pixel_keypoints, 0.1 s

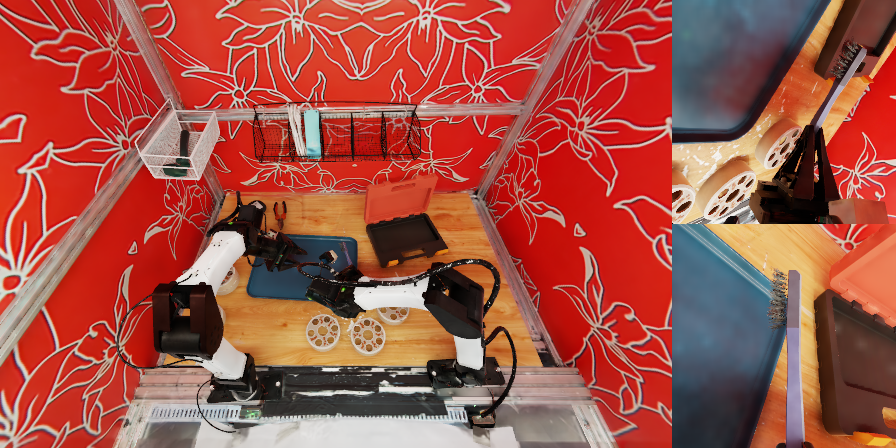R 48 144 867, 18 -37 91, 75 -55 -37, 8. L -110 104 822, 77 30 57, 50 -83 -24, 40. Camera 865, -2 -64 -77

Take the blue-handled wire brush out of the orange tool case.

R504602460503568464507563469 L428536500468541501460561499
